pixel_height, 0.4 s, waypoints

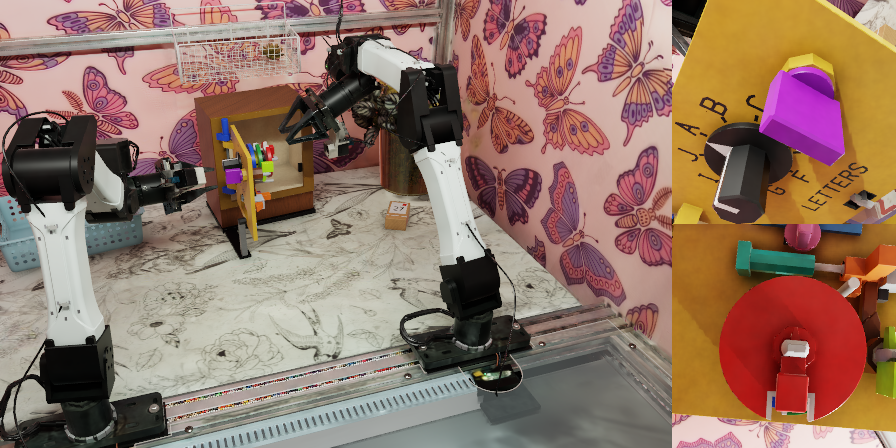R -96 454 1128, -82 49 -28, 37 9 -93, 45. L -248 518 1051, 85 8 53, 20 86 -47, 30. Camera 715, 0 51 86, 100 0 0

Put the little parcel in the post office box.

R309152217524492472517 L204175213461508479499
